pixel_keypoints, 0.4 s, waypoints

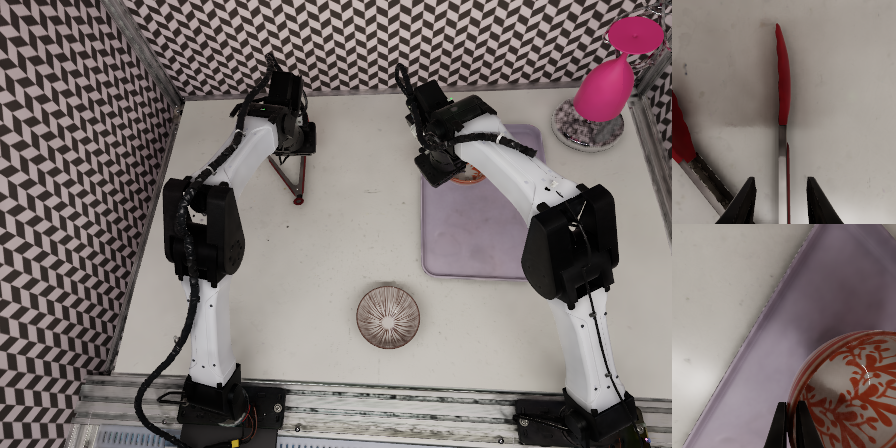R 222 -110 873, 21 16 97, 83 -56 -8, 4. L -84 -180 963, 12 -2 99, 99 0 -12, 34. Camera 842, -12 -43 -90

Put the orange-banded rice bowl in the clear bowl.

R573475316571494344579486344 L451368500476382500451382500
